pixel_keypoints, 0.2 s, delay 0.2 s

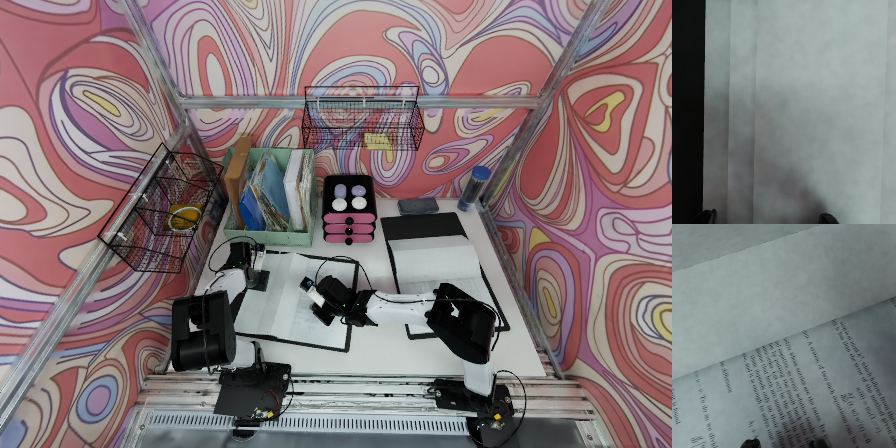R -66 257 881, -58 20 79, 51 -67 54, 19. L -271 195 963, -1 24 97, 99 16 -3, 43. Camera 891, -2 -63 -77

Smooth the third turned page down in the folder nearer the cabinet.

R523628426490631423498611432 L410573463431581467409577466
